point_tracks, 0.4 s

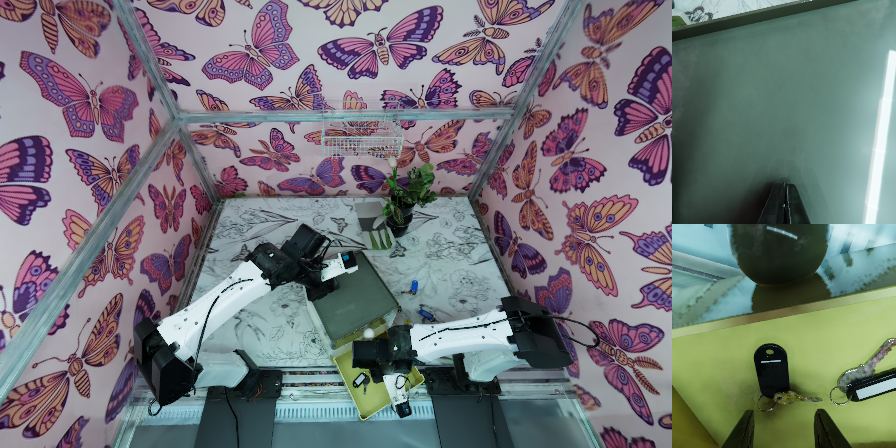R 132 407 774, -2 59 81, -96 21 -18, 39. L -3 167 744, 58 41 71, 23 75 -62, 0. Camera 902, -1 -64 -77
0: (390.6, 360.7, 0.678)
1: (392.5, 365.6, 0.780)
2: (373.0, 372.1, 0.769)
10: (305.8, 273.3, 0.659)
11: (335.7, 289.2, 0.738)
12: (334.0, 282.6, 0.750)

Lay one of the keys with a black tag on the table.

0: (392.6, 363.9, 0.677)
1: (397.1, 373.2, 0.771)
2: (377.4, 380.0, 0.761)
10: (306.5, 273.5, 0.662)
11: (335.7, 289.7, 0.741)
12: (334.0, 283.2, 0.753)
